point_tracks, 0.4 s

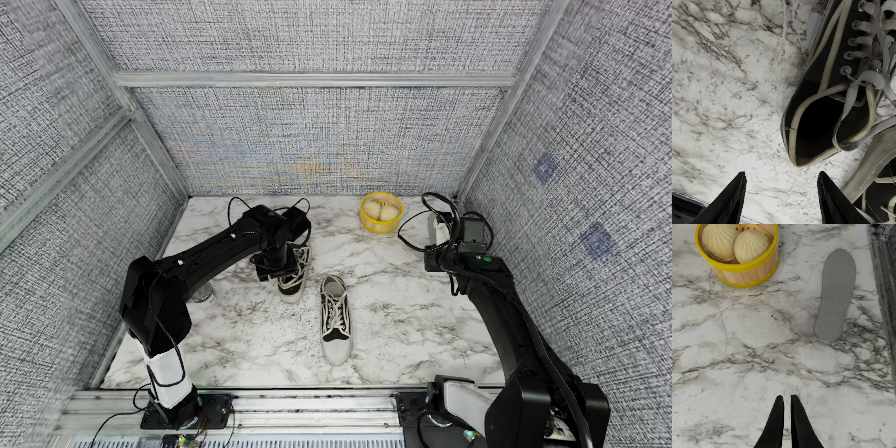R 274 86 738, -1 -1 100, 100 0 1, 4. L -169 147 751, -14 59 80, 93 -19 31, 51. Camera 800, 0 -64 -77
0: (452.9, 260.7, 0.618)
1: (429.3, 254.5, 0.738)
2: (437.7, 254.5, 0.738)
10: (275.1, 254.7, 0.656)
11: (289.0, 272.4, 0.762)
12: (264.3, 278.6, 0.740)

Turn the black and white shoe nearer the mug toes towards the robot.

0: (453.2, 260.7, 0.619)
1: (429.4, 254.4, 0.739)
2: (437.6, 254.4, 0.739)
10: (275.0, 254.5, 0.667)
11: (288.9, 273.5, 0.770)
12: (264.8, 279.6, 0.749)
